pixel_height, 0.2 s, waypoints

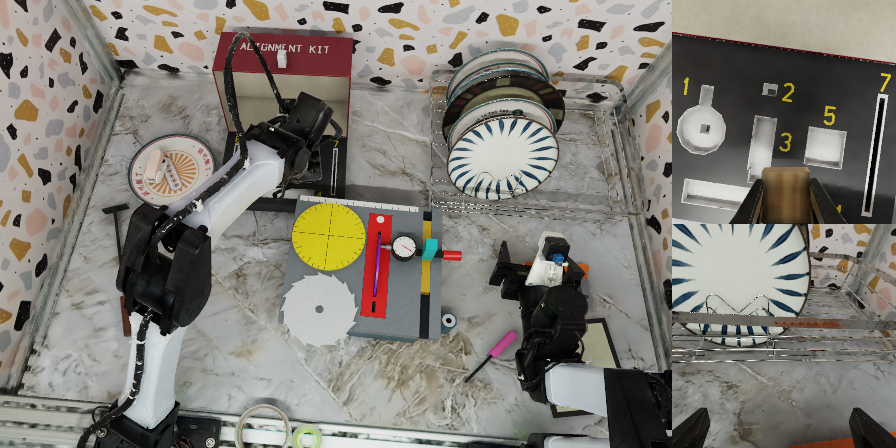R 360 799 330, 17 26 95, 99 -5 -16, 93. L -73 807 506, -5 89 46, 100 0 10, 31. Camera 887, 1 90 43, 100 -1 0

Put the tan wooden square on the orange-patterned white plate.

R532251088500500500500 L247150122509454497469
